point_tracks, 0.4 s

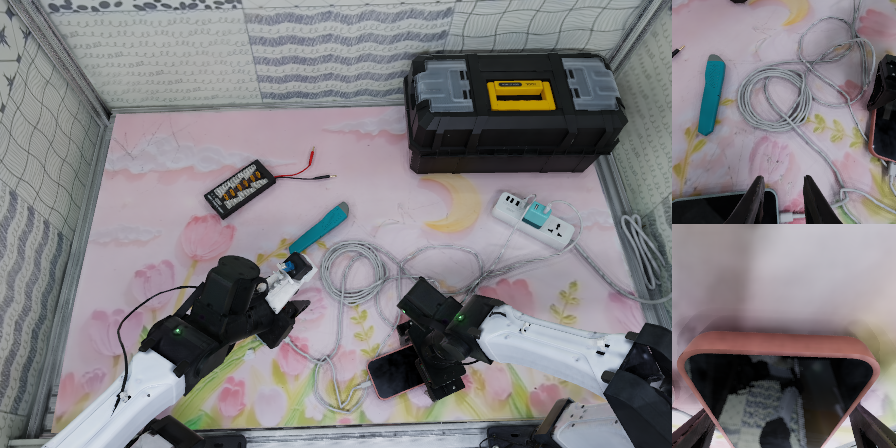R 148 256 882, -22 51 83, 40 83 -40, 87. L -64 125 813, 57 -10 81, 64 68 -37, 26. Camera 921, -1 -44 -90
0: (445.0, 345.4, 0.783)
1: (404.3, 338.2, 0.904)
2: (431.9, 393.9, 0.861)
10: (245.5, 317.2, 0.715)
11: (306.2, 309.1, 0.804)
12: (289.4, 288.9, 0.821)

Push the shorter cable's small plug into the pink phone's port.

0: (449.5, 342.1, 0.752)
1: (407.6, 336.0, 0.873)
2: (436.7, 393.4, 0.829)
10: (245.5, 317.4, 0.715)
11: (306.2, 309.2, 0.805)
12: (289.4, 289.0, 0.821)
